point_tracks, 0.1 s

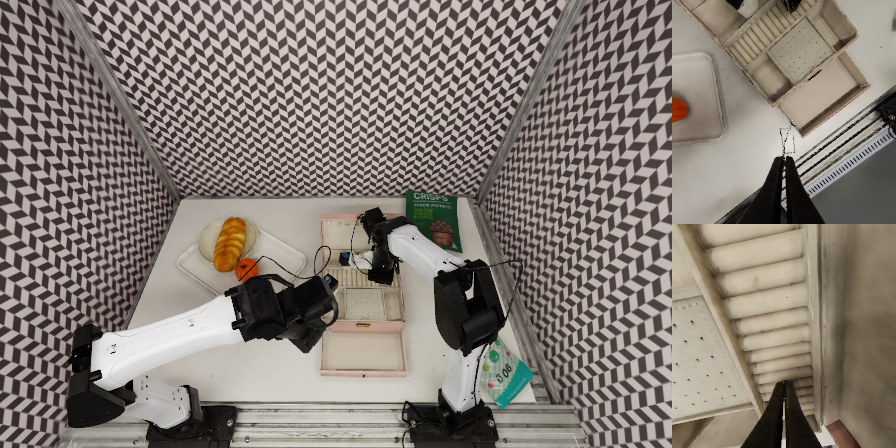R 121 152 916, -2 57 82, 18 -81 56, 0. L -57 226 701, 22 36 91, 77 51 -39, 2. Camera 894, -1 -63 -78
0: (384.0, 256.7, 0.817)
1: (377.5, 280.0, 0.910)
2: (378.2, 273.8, 0.921)
10: (291.0, 322.6, 0.592)
11: (313.8, 329.8, 0.697)
12: (306.4, 323.4, 0.705)

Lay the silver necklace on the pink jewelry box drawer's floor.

0: (384.3, 259.2, 0.828)
1: (378.2, 282.9, 0.919)
2: (379.0, 276.7, 0.930)
10: (310.0, 323.5, 0.594)
11: (329.0, 327.7, 0.702)
12: (321.8, 322.6, 0.709)
